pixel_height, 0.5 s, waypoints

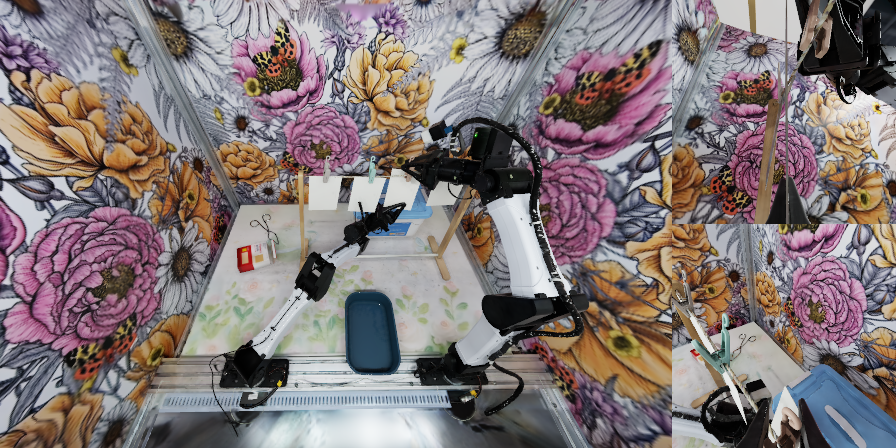R 201 331 497, -76 26 59, 60 -7 80, 21. L 224 488 500, 71 -71 -2, -16 -14 -98, 2. Camera 795, 0 76 65, 100 0 0

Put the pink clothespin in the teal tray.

R414149513505505503496 L402205307500500500499
